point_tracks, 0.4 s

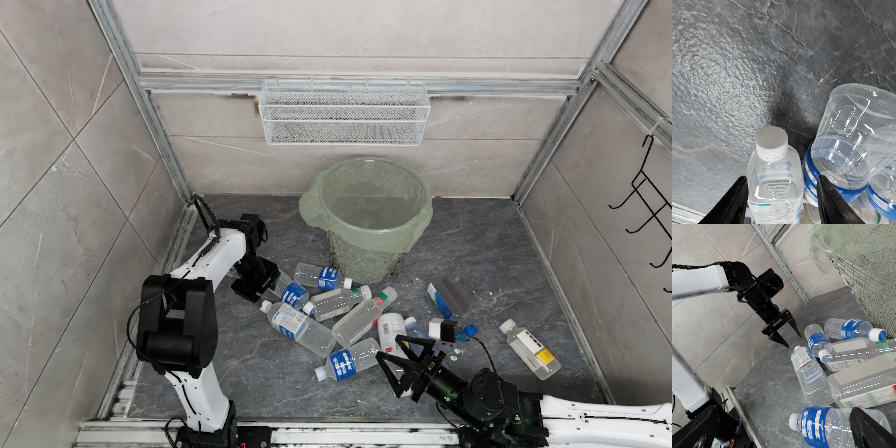R 112 246 676, -77 -45 45, 53 -7 84, 92. L -183 183 884, 13 67 73, 53 -67 52, 47. Camera 874, 1 -65 -76
0: (448.8, 389.5, 0.622)
1: (380.8, 360.3, 0.629)
2: (403.2, 339.0, 0.723)
10: (250.2, 267.8, 0.797)
11: (272.9, 285.0, 0.901)
12: (256.4, 305.2, 0.866)

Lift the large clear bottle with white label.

0: (449.7, 389.0, 0.618)
1: (381.9, 358.4, 0.624)
2: (403.9, 338.0, 0.719)
10: (250.9, 269.5, 0.793)
11: (273.4, 289.4, 0.894)
12: (256.6, 309.2, 0.856)
